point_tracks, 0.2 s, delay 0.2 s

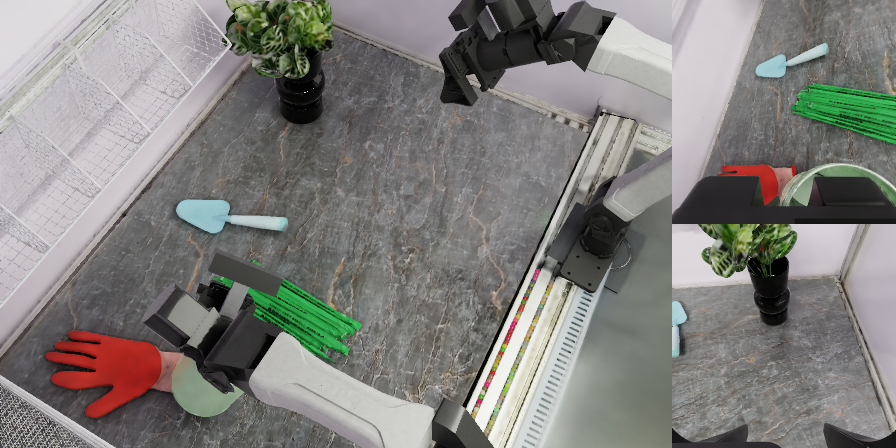R 207 -236 1150, -63 0 78, 55 -71 44, 73. L -189 157 954, -21 -19 96, 88 38 27, 8. Camera 1094, 1 -51 -86
0: (516.2, 73.4, 1.056)
1: (444.4, 102.5, 1.129)
2: (470.1, 68.7, 1.170)
10: (203.9, 368.2, 0.839)
11: (211.3, 338.3, 0.958)
12: (192.6, 331.5, 0.950)

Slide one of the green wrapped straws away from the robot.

0: (516.1, 73.3, 1.056)
1: (444.4, 102.6, 1.130)
2: (470.1, 68.8, 1.170)
10: (216.2, 411.8, 0.845)
11: (239.7, 371.9, 0.962)
12: (225.7, 370.3, 0.962)
